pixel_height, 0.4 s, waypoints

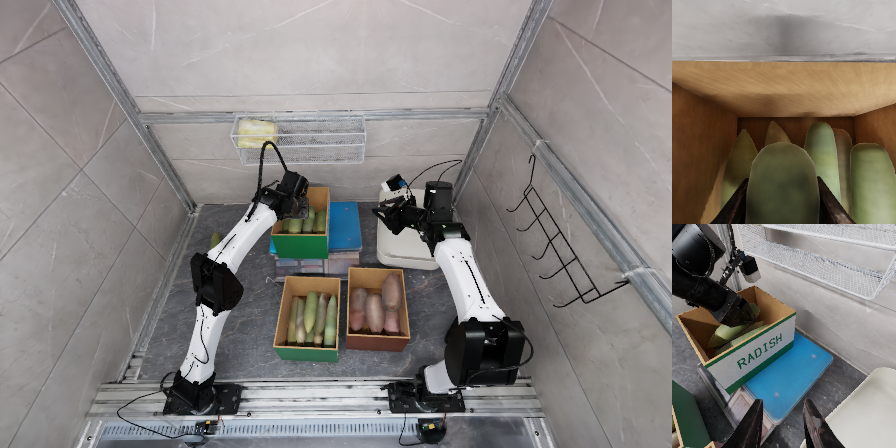R 117 590 535, -67 37 64, 69 0 73, 30. L -145 716 648, 4 79 61, 100 -4 -2, 43. Camera 913, -1 78 63, 100 2 0

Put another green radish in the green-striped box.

R380208324500500500499 L297210197500499501458
